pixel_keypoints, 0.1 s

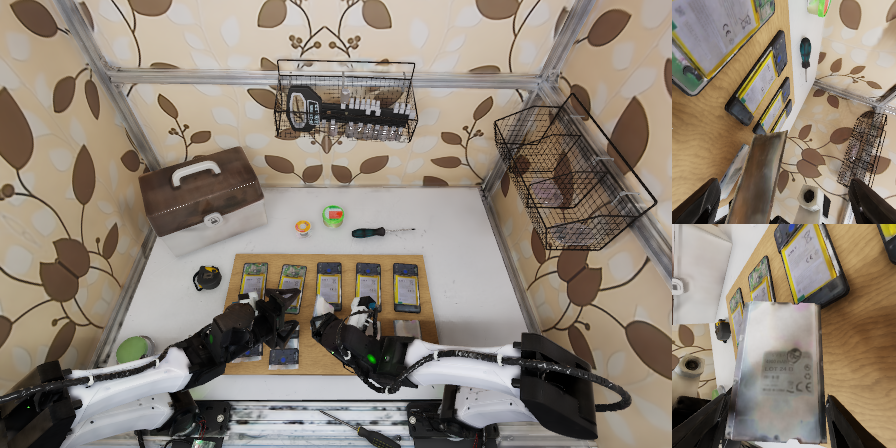R -26 250 804, -50 -7 86, 62 66 41, 71. L -100 202 813, 66 -26 71, 10 -90 -42, 88. Camera 894, 1 -61 -79

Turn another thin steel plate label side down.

R526666473480612440487652446 L423654481467584463468642476
